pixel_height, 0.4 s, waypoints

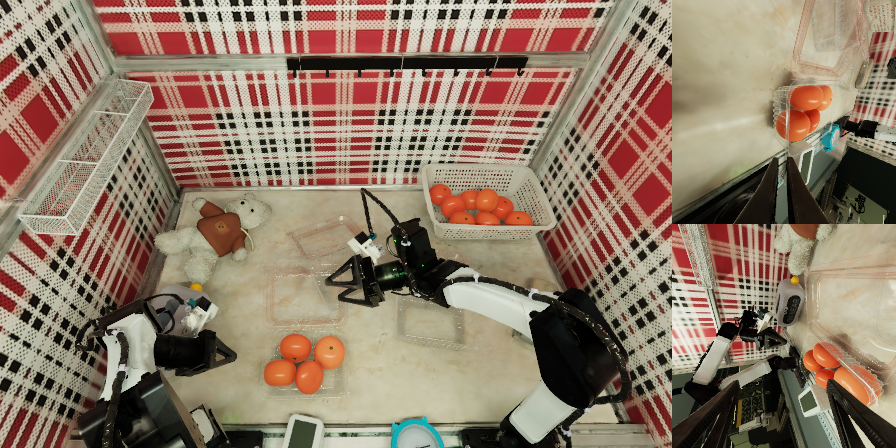R 4 691 389, -95 30 -10, 29 95 12, 90. L -227 774 273, 66 74 16, 74 -67 3, 10. Camera 890, 0 77 64, 100 0 0

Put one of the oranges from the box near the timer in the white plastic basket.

R330312192534478482499 L186326167523497533499
